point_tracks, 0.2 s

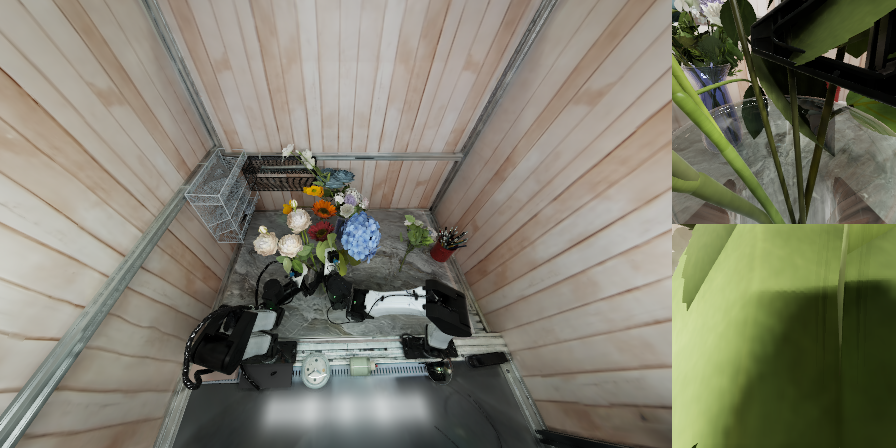R -51 122 736, -34 -69 64, 92 -13 36, 3. L -77 195 790, 81 -45 38, 59 62 -51, 67. Camera 897, 1 -64 -77
0: (333.0, 284.6, 0.659)
1: (319.5, 256.9, 0.732)
2: (325.2, 255.8, 0.740)
10: (290.3, 289.4, 0.745)
11: (322.9, 280.6, 0.768)
12: (311.3, 264.4, 0.813)

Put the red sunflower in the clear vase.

0: (332.6, 285.2, 0.660)
1: (316.4, 258.1, 0.729)
2: (326.6, 256.0, 0.744)
10: (290.3, 289.4, 0.745)
11: (320.1, 276.6, 0.778)
12: (313.9, 268.0, 0.802)
